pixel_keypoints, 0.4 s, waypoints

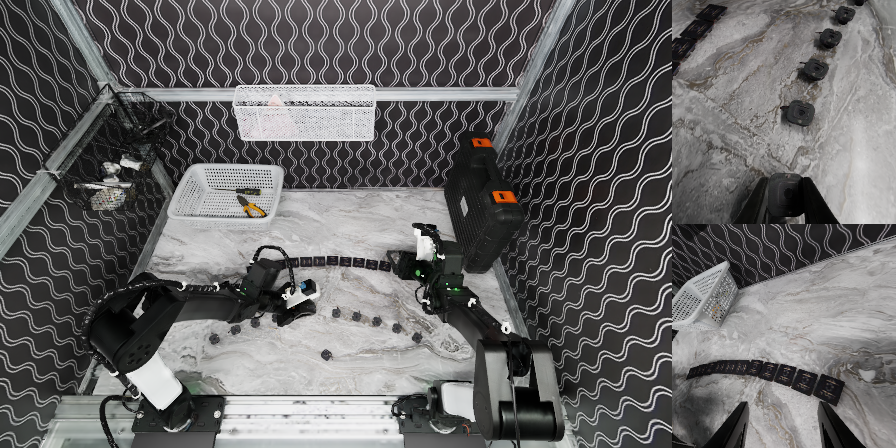R 168 85 877, -47 -32 82, 84 13 53, 50. L -72 234 889, 76 30 57, 17 77 -62, 25. Camera 879, 0 -63 -78

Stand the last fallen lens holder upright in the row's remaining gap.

R592577499551545496571549501 L440620514479637515477619509
